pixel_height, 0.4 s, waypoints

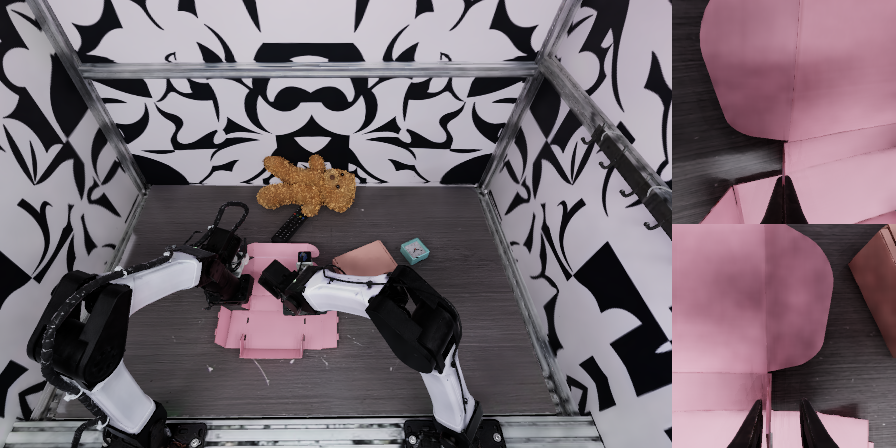R -61 839 426, 3 89 45, 100 -4 2, 27. L -222 835 428, 22 96 16, 97 -21 -9, 1. Camera 878, 1 78 63, 100 -1 0

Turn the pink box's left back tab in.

R305299082502501503501 L245299043500500500499
